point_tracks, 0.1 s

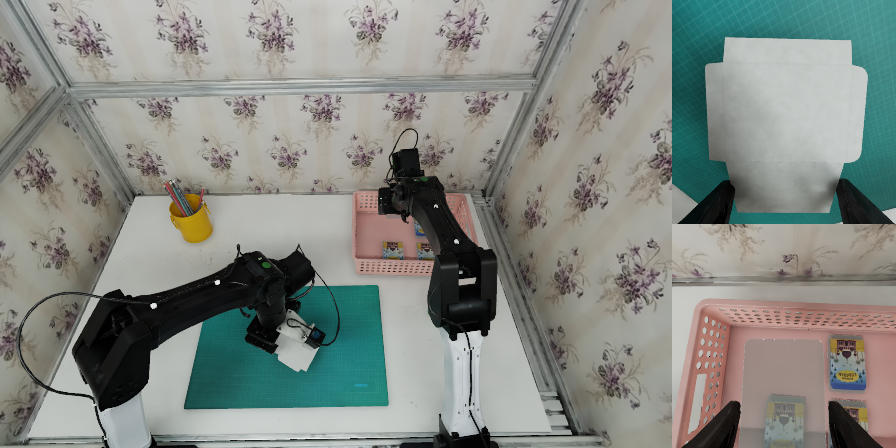R 162 -51 1006, -1 7 100, 100 1 1, 60. L -131 247 843, 0 65 76, -43 69 -59, 68. Camera 881, 0 -64 -76
0: (405.1, 198.8, 0.886)
1: (381.6, 204.7, 1.006)
2: (411.6, 204.9, 1.006)
10: (270.6, 308.6, 0.751)
11: (266.9, 351.9, 0.816)
12: (287.4, 318.0, 0.869)

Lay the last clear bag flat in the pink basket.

0: (405.5, 199.9, 0.894)
1: (384.0, 206.9, 1.014)
2: (412.6, 207.7, 1.013)
10: (278.0, 309.8, 0.750)
11: (272.6, 352.0, 0.816)
12: (294.8, 320.8, 0.864)
